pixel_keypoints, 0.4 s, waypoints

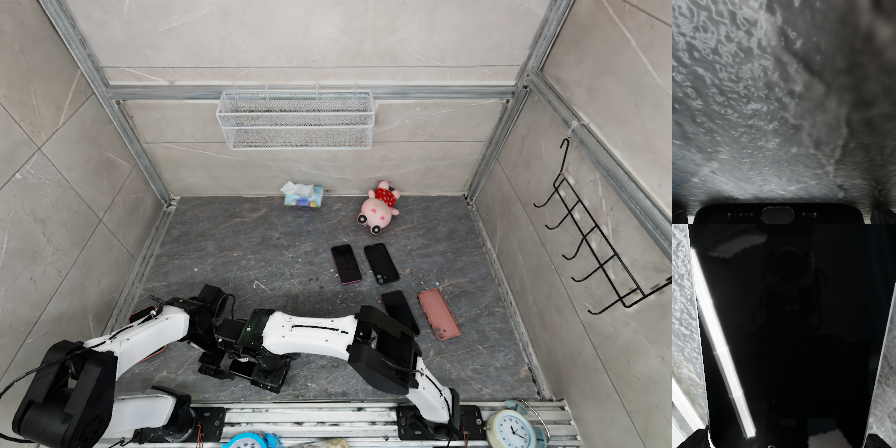R -140 361 791, 2 64 77, 28 -74 61, 71. L -258 355 839, 36 69 63, 32 -72 61, 91. Camera 888, 0 -64 -77

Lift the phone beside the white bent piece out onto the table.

R438694498438743502451692496 L359656447401656459374723455
